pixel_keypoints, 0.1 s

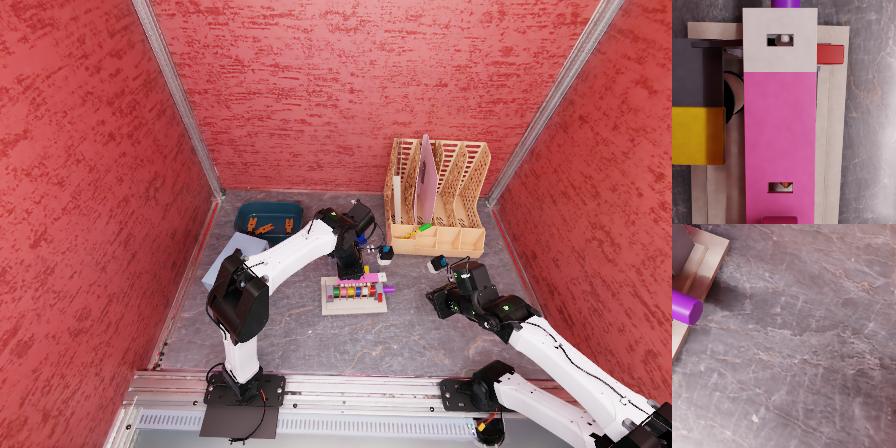R 272 197 803, -26 7 96, 91 -30 27, 21. L 56 141 807, 28 59 76, 8 77 -63, 14. Camera 872, 2 -63 -77

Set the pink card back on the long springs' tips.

R626617500592608501602602499 L508542492520580499519570489
